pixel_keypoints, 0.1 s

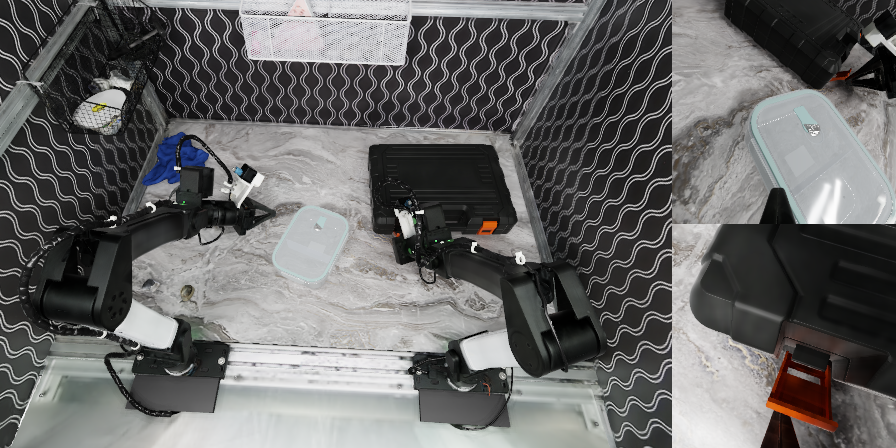R 168 47 930, -22 -5 98, 94 -26 19, 0. L -158 -25 879, 82 -1 58, 52 44 -73, 0. Camera 855, 1 -53 -85

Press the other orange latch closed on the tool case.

R586515498563505498571502497 L385484500436487500433482500
